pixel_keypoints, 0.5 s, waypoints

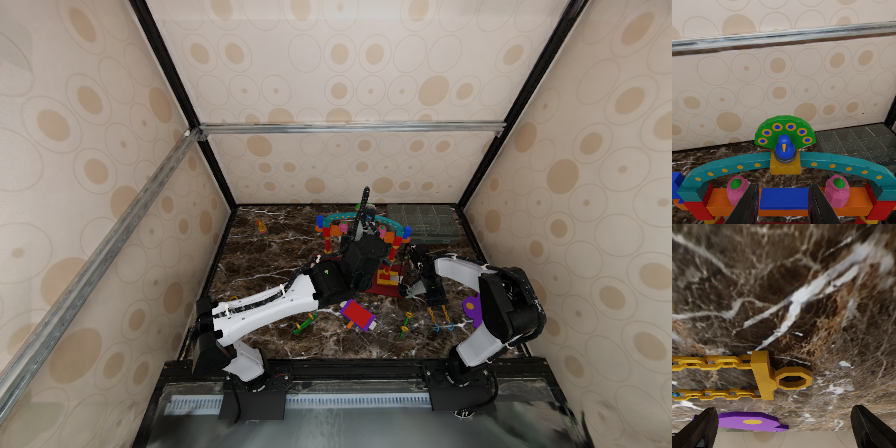R 363 257 904, 37 57 73, -6 -77 63, 84. L 75 2 658, 14 -65 75, 99 15 -6, 29. Camera 897, 0 -65 -76

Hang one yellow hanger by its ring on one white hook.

R594586522602627519592583524 L524551500537503500517499500
